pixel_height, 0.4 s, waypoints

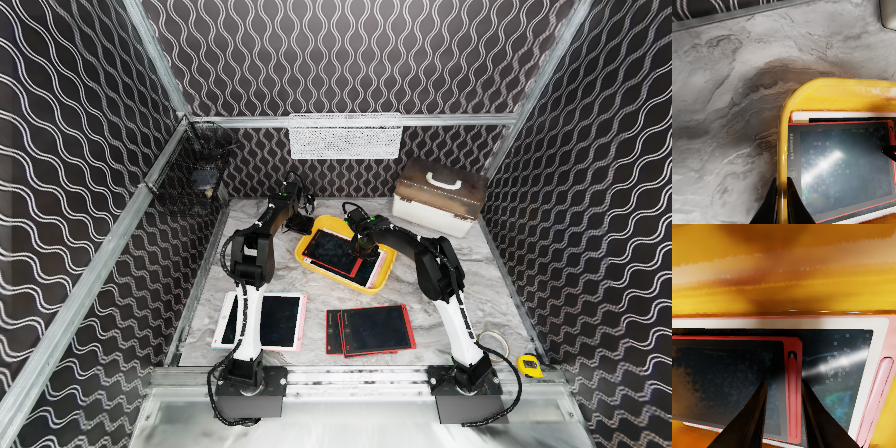R 85 869 553, -9 97 21, 88 17 -45, 36. L -115 831 638, 30 93 21, 88 -18 -44, 9. Camera 897, -1 77 63, 100 1 0

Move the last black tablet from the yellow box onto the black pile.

R355247063504500500499 L314236062494504496491
